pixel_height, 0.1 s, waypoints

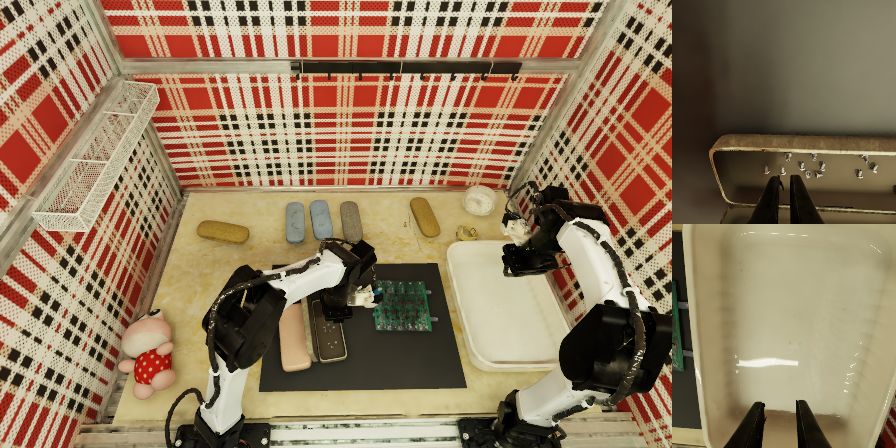R 430 720 452, -2 99 16, 99 0 12, 19. L 5 847 403, -6 100 2, 15 3 -99, 9. Camera 895, 1 77 64, 100 -1 0

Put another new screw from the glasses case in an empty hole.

R512271175500500499501 L334315047496500497499
